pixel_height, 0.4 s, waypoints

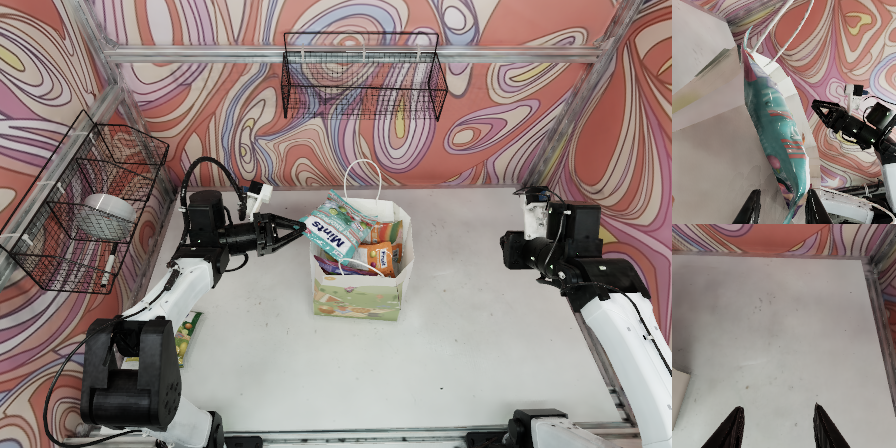R 358 606 457, 0 65 76, 100 -1 1, 40. L -76 606 486, 96 11 27, 20 -92 -34, 26. Camera 880, 0 77 64, 100 0 0

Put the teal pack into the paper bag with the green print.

R515241274500500500501 L300229279503498500490
